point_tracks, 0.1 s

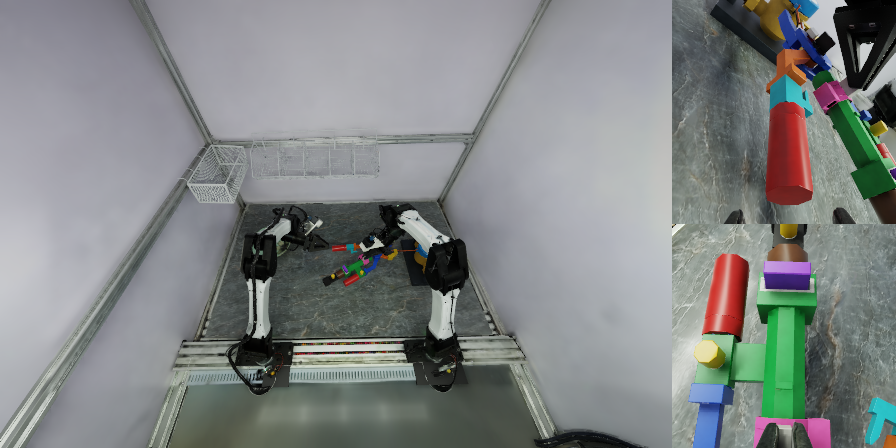R 121 130 840, -66 68 32, -50 -72 49, 8. L -46 95 914, 96 27 6, 1 17 -99, 39. Camera 889, -1 -62 -78
0: (388.3, 236.6, 0.801)
1: (368.2, 259.1, 0.833)
2: (364.2, 253.6, 0.847)
10: (298.9, 238.3, 0.907)
11: (325.3, 247.5, 0.885)
12: (325.8, 243.9, 0.943)

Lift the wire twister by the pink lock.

0: (388.3, 236.7, 0.801)
1: (367.6, 258.3, 0.835)
2: (364.8, 254.4, 0.845)
10: (302.2, 239.6, 0.910)
11: (328.7, 248.7, 0.888)
12: (328.9, 245.1, 0.946)
